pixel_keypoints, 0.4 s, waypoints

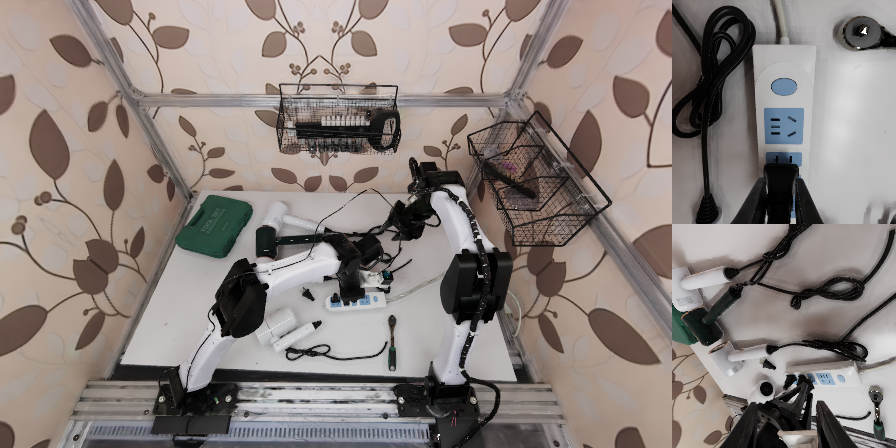R 154 25 847, -48 47 74, 77 63 11, 40. L 54 207 869, 17 61 78, 8 78 -62, 20. Camera 878, -1 -63 -78

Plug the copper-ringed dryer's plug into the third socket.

R580483502543502501561525502 L513576496519608503518599489
